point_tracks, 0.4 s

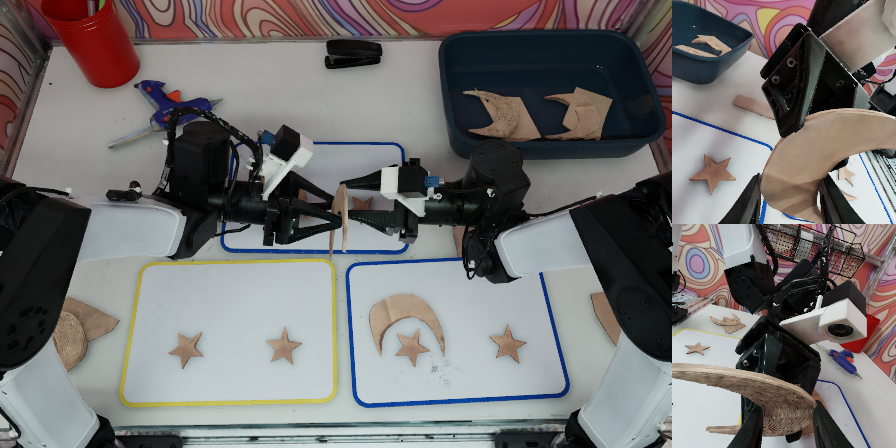R 18 -33 655, -100 -5 7, 6 -98 17, 36. L -8 -16 686, 98 10 17, 7 63 -77, 41. Camera 718, -1 -45 -89
0: (441.6, 203.6, 0.647)
1: (348.1, 220.1, 0.650)
2: (350.5, 178.6, 0.660)
10: (241.9, 203.4, 0.666)
11: (331.6, 226.6, 0.663)
12: (328.9, 199.5, 0.710)

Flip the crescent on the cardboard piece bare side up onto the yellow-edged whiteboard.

0: (443.9, 202.8, 0.647)
1: (349.9, 227.6, 0.649)
2: (353.2, 170.0, 0.662)
10: (242.1, 203.3, 0.666)
11: (331.5, 224.0, 0.667)
12: (329.2, 201.2, 0.706)
